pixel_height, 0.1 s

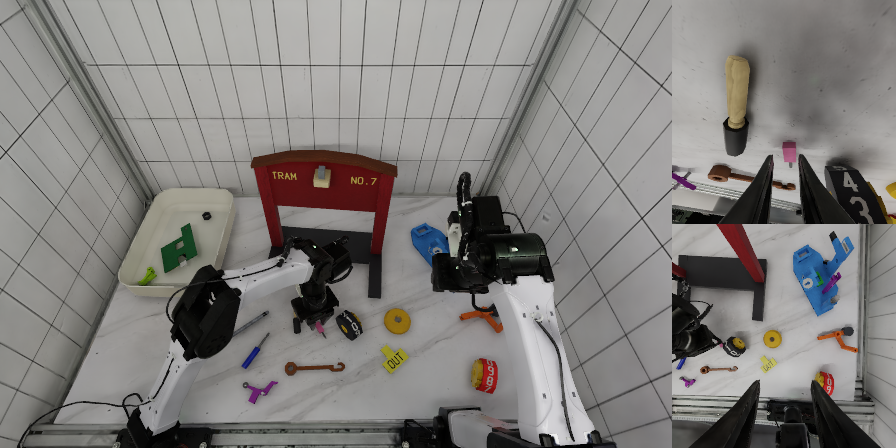R 225 606 369, -4 91 40, 100 5 -1, 51. L -48 856 387, 3 98 -18, 89 6 46, 25. Camera 880, 0 76 64, 100 0 0

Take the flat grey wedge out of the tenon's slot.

R452267262490525507499 L317310070507501491501
